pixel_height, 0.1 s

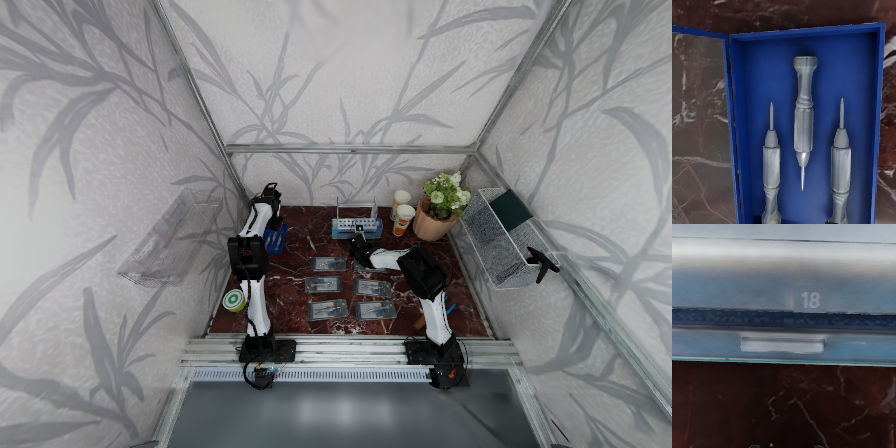R 110 863 572, -1 64 77, 100 -2 3, 21. L -314 777 613, -25 93 27, 96 28 -8, 33. Camera 895, 0 77 63, 100 0 0

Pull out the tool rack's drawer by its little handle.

R358244042503502502499 L276235082484495468492
